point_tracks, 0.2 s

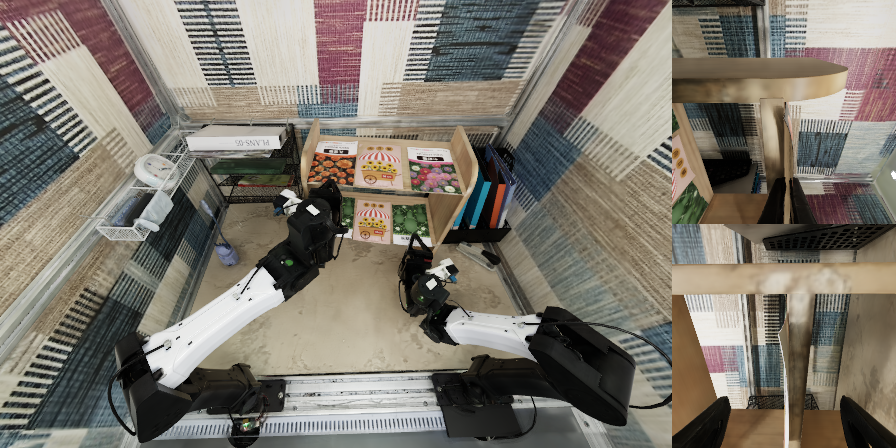R 227 66 695, 12 -78 61, 1 62 79, 79. L -13 -92 549, 11 -78 61, -1 -62 -79, 2. Camera 799, -1 -63 -78
0: (415.8, 283.8, 0.621)
1: (416.5, 236.5, 0.656)
2: (408.3, 254.7, 0.734)
10: (323.1, 224.9, 0.475)
11: (330.4, 181.3, 0.540)
12: (330.6, 188.4, 0.558)

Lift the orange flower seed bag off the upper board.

0: (416.0, 285.9, 0.618)
1: (416.7, 238.1, 0.652)
2: (408.4, 256.3, 0.730)
10: (323.1, 223.3, 0.471)
11: (330.5, 180.0, 0.537)
12: (330.7, 186.5, 0.552)
